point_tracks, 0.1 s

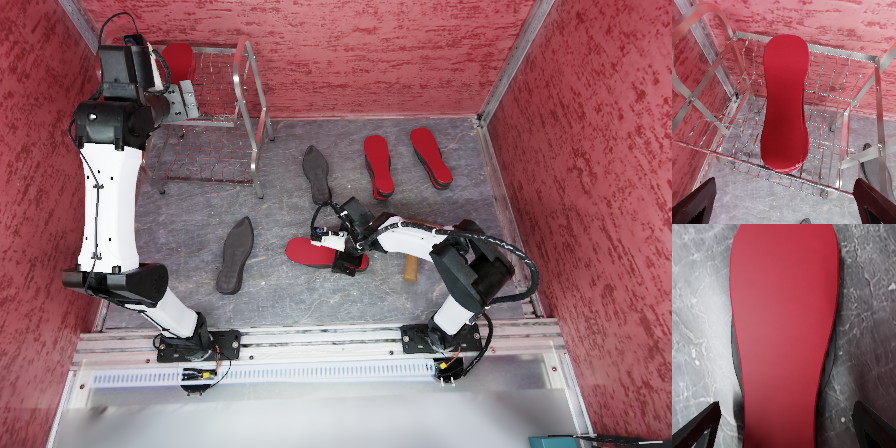R 6 86 999, -44 34 83, 19 -87 45, 95. L -350 -256 732, -17 -44 88, 98 -18 10, 95. Camera 955, 1 -46 -89
0: (359.4, 241.9, 0.899)
1: (334.5, 273.7, 0.973)
2: (341.9, 236.3, 1.025)
10: (148.8, 108.5, 0.626)
11: (194.2, 95.5, 0.738)
12: (136.6, 103.5, 0.726)

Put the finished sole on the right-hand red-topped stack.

0: (360.1, 244.2, 0.903)
1: (335.5, 275.9, 0.977)
2: (343.3, 238.7, 1.030)
10: (148.9, 108.4, 0.626)
11: (194.2, 95.5, 0.738)
12: (136.7, 103.4, 0.726)
